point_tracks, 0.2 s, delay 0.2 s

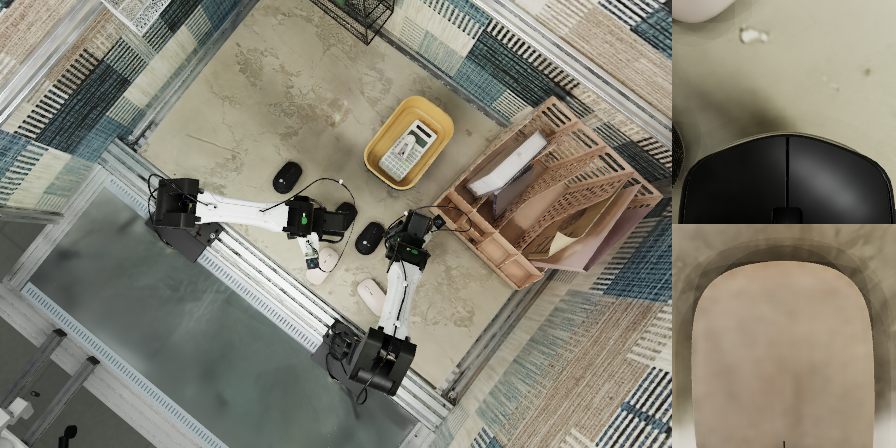R 197 51 1146, 20 -9 98, 63 78 -6, 76. L -75 2 1119, 1 5 100, -98 18 0, 61. Camera 1187, -2 -6 -100
0: (405.8, 248.9, 1.029)
1: (396.2, 229.1, 1.149)
2: (418.4, 256.2, 1.143)
10: (304.4, 222.2, 1.000)
11: (293.5, 227.3, 1.120)
12: (323.1, 222.0, 1.119)

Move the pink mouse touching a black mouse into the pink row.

0: (405.9, 247.2, 1.053)
1: (396.9, 230.5, 1.173)
2: (416.7, 253.5, 1.168)
10: (306.8, 207.0, 1.005)
11: (304.9, 222.0, 1.123)
12: (315.6, 200.5, 1.126)
